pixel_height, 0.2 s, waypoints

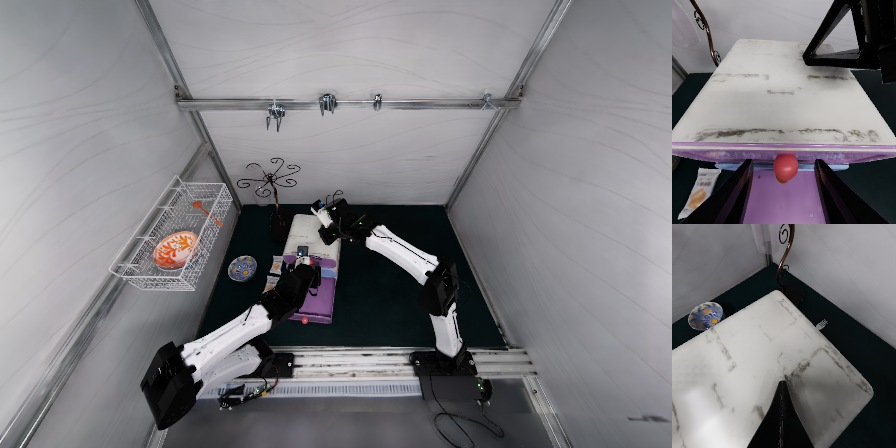R -50 663 516, -53 68 51, 69 0 72, 0. L -98 711 397, 11 46 88, 99 -2 -12, 60. Camera 903, 0 77 64, 100 0 0

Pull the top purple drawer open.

R323232231498500498500 L309264191500501499487
